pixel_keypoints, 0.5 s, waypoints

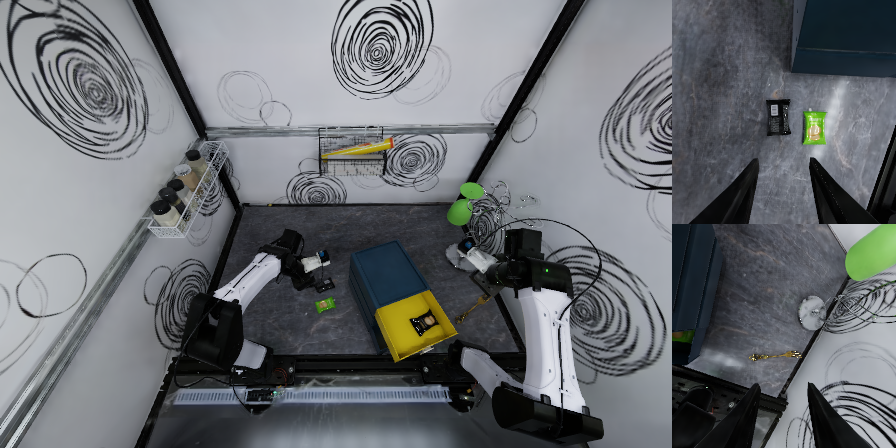R 429 150 693, 12 22 97, 76 -65 5, 49. L -89 197 848, 43 46 78, 38 69 -62, 54. Camera 893, 0 -65 -76

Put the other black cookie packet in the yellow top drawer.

R667575500635588500654562500 L477567585493598576485572579
